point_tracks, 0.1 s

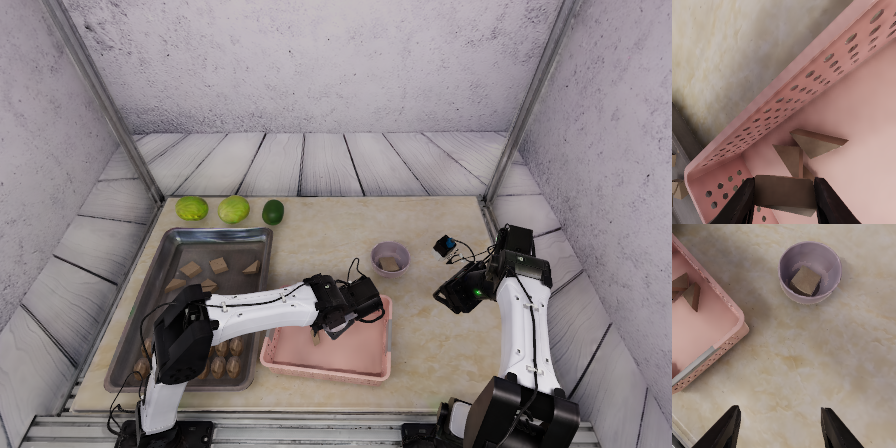R 249 145 802, -35 23 91, 78 -47 42, 55. L -20 213 877, -8 18 98, 64 76 -9, 38. Camera 887, -2 -67 -74
0: (486.4, 284.8, 0.693)
1: (436.3, 298.1, 0.787)
2: (457.8, 279.9, 0.818)
10: (331.2, 314.3, 0.759)
11: (335.6, 320.3, 0.874)
12: (320.4, 301.9, 0.879)

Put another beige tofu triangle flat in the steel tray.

0: (486.3, 284.7, 0.693)
1: (436.1, 298.2, 0.786)
2: (457.9, 279.7, 0.818)
10: (332.5, 315.9, 0.764)
11: (336.1, 320.6, 0.880)
12: (321.5, 303.1, 0.884)
